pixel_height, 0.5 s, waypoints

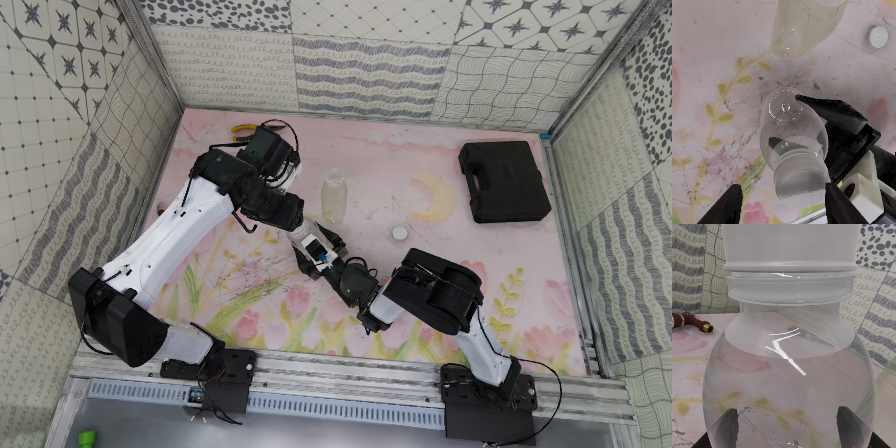R -60 818 391, -62 -2 78, 76 -26 60, 62. L -95 708 381, 27 94 20, 90 -18 -39, 52. Camera 920, 1 89 46, 100 -1 0

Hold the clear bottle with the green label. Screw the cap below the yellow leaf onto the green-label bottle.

R362229100483519507460 L294208200536507470499
